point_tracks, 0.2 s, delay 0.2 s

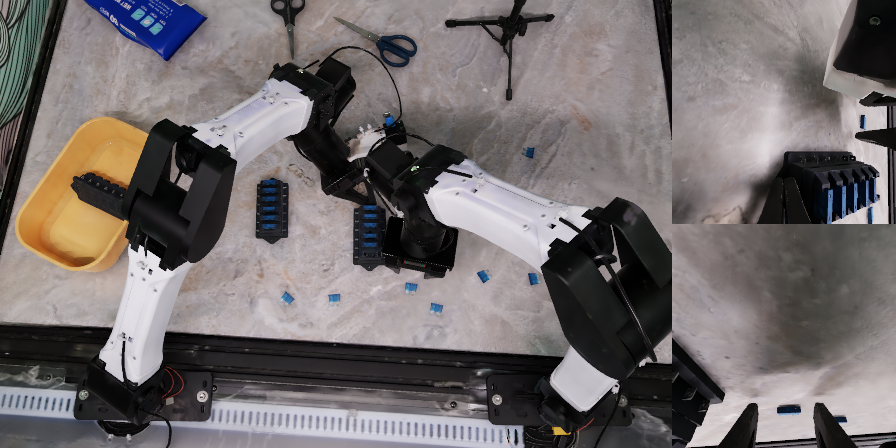R 119 69 840, 0 52 85, 97 19 -12, 37. L 53 -39 880, 59 63 51, 7 59 -81, 0. Camera 845, -3 -31 -95
0: (423.7, 228.8, 0.738)
1: (394.7, 265.1, 0.844)
2: (431.6, 272.6, 0.837)
10: (324.4, 147.5, 0.819)
11: (369.4, 203.1, 0.872)
12: (368.0, 196.3, 0.888)

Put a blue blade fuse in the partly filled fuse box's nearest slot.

0: (425.3, 229.6, 0.734)
1: (394.6, 269.2, 0.836)
2: (431.2, 276.5, 0.831)
10: (322.2, 151.3, 0.832)
11: (363.0, 206.4, 0.891)
12: (361.3, 199.3, 0.907)
